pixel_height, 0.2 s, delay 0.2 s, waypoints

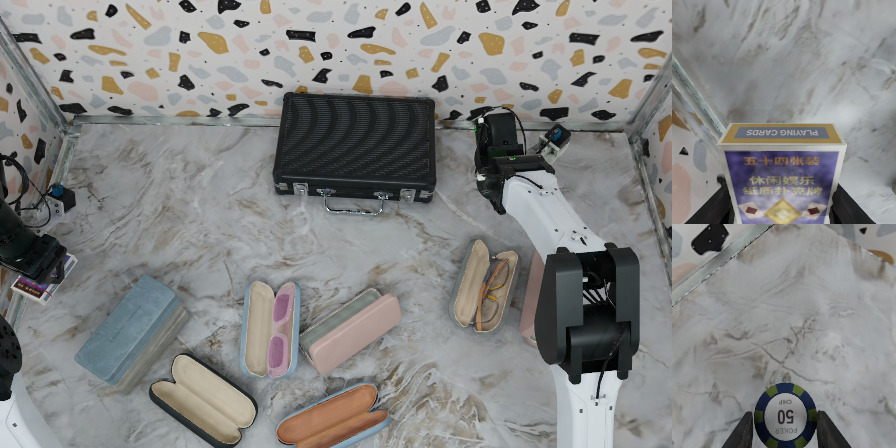R 336 862 568, 53 73 43, 63 -1 -77, 38. L -476 853 403, 0 100 -1, 91 0 -40, 58. Camera 933, 0 87 50, 100 0 0

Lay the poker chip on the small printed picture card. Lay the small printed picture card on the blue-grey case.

R528189067499500500462 L054274139500500500459
